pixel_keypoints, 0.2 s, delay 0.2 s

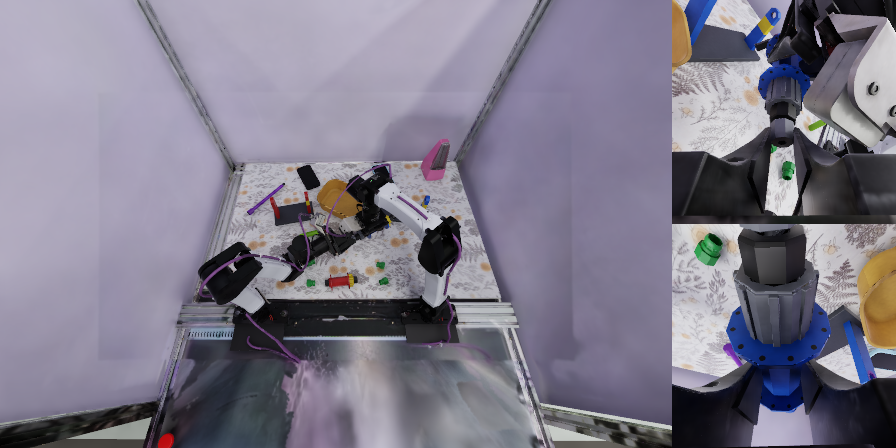R 153 6 920, 6 53 85, -50 -71 49, 34. L 52 55 891, 84 -47 25, 36 15 -92, 23. Camera 958, -2 -51 -86

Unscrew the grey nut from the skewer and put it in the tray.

R543474500542505509539500491 L486549500516524510515526487
